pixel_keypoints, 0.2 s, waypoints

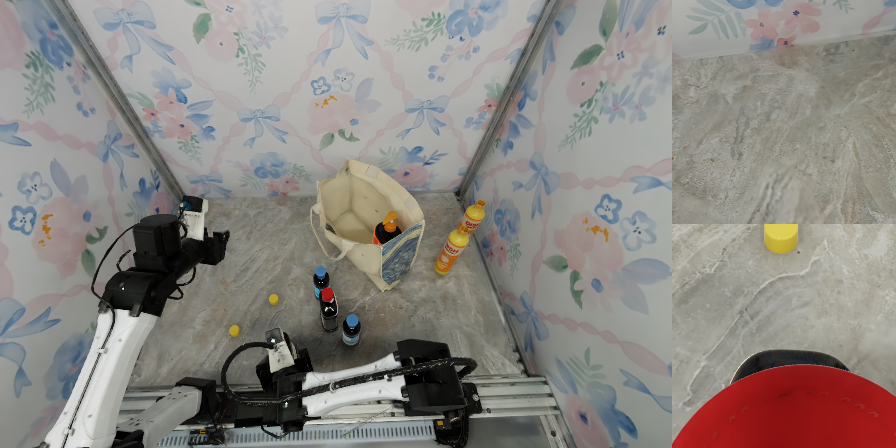R -131 328 732, -23 -16 96, 94 -28 18, 74. L -294 24 706, 13 -35 93, 99 12 -9, 56. Camera 918, -1 -61 -80

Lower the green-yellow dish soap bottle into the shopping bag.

R452744500438700505458688495 L348547500392516500366512499
